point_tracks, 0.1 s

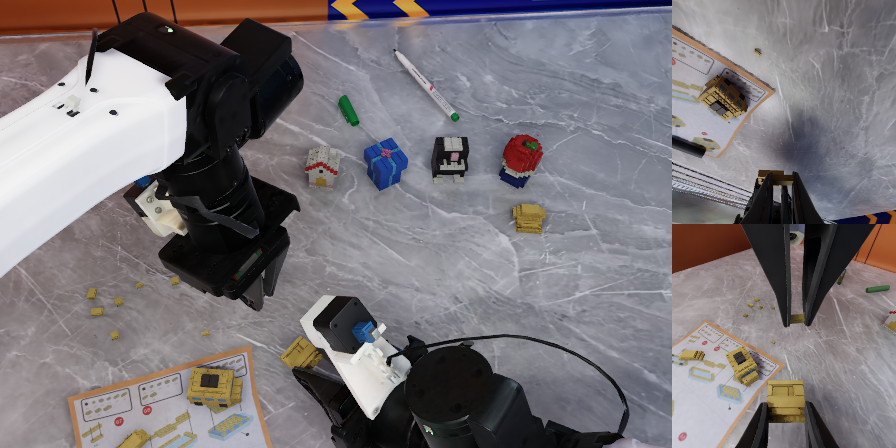R -15 122 655, -71 -27 66, 64 -64 42, 26. L -68 58 660, 18 64 74, 59 -68 44, 14. Camera 703, 2 -54 -84
0: (428.0, 428.5, 0.577)
1: (300.4, 386.1, 0.645)
2: (335.1, 347.4, 0.665)
10: (215.7, 197.6, 0.570)
11: (269.1, 276.9, 0.667)
12: (244.1, 305.2, 0.652)

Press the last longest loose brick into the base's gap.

0: (428.0, 428.5, 0.576)
1: (310.5, 375.0, 0.651)
2: (325.6, 358.1, 0.659)
10: (232.4, 218.5, 0.564)
11: (282.2, 302.7, 0.656)
12: (259.0, 327.1, 0.643)
